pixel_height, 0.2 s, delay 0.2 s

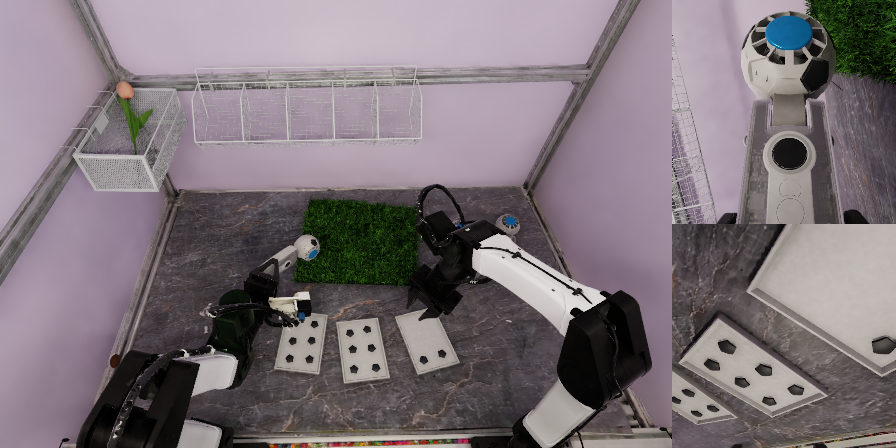R 169 755 385, -35 93 -10, 72 19 -67, 32. L -151 742 478, 24 16 96, -17 98 -13, 46. Camera 878, -1 77 64, 100 1 0

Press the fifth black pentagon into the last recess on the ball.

R435328087505491489499 L280274125495487489454
